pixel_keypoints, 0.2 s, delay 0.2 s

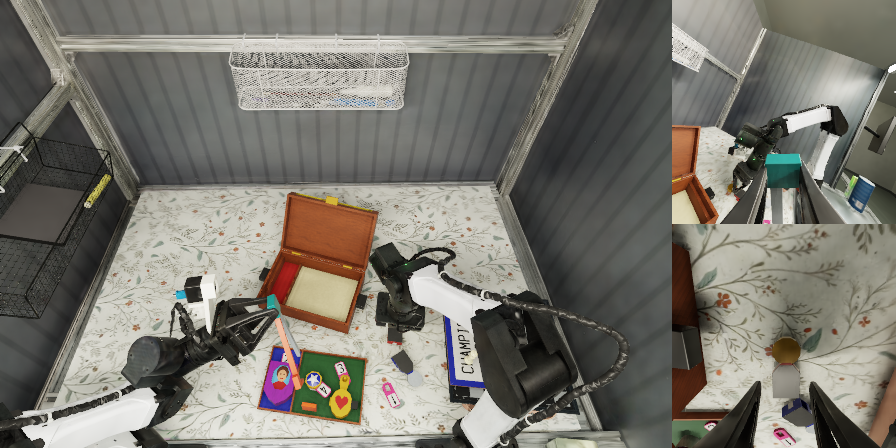R 140 227 900, 3 53 85, 99 11 -10, 52. L -110 141 645, 87 -49 -9, 15 41 -90, 31. Camera 882, 0 -63 -77

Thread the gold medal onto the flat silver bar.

R565627517545651514573656515 L374676500434632523434620479
